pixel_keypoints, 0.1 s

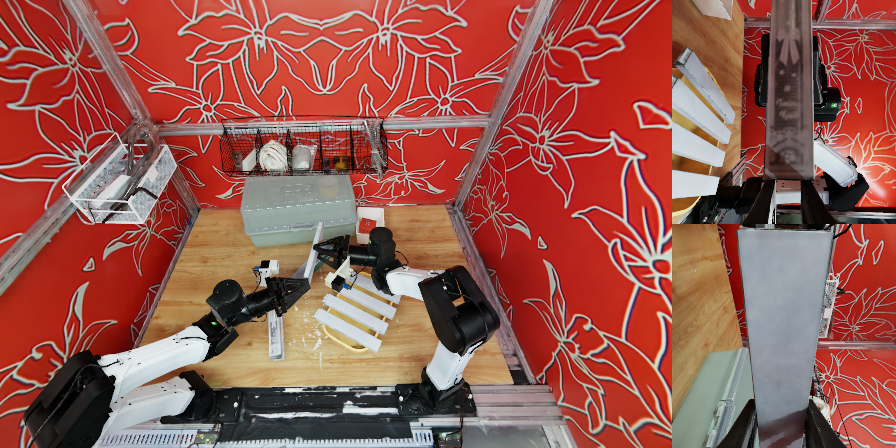R -51 78 782, -99 -10 14, -3 -68 -73, 32. L -81 159 707, 91 -30 29, 0 -69 -72, 16. Camera 859, -3 -67 -74

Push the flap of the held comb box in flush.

R524548499483549493482535501 L422611509466578513467586505
